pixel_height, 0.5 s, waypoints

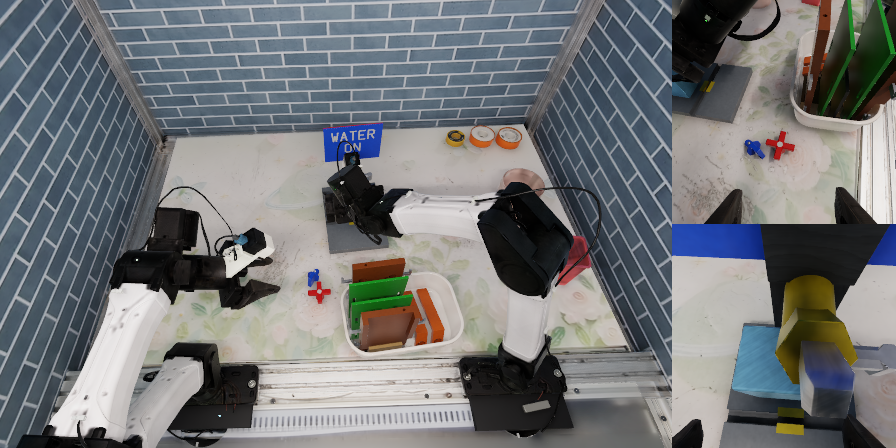R 18 723 572, -17 65 74, 98 3 20, 86. L -140 644 332, 78 57 25, 30 1 -95, 60. Camera 836, -2 82 57, 100 2 0

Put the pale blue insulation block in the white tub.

R352199113503503499501 L269275192499500500501
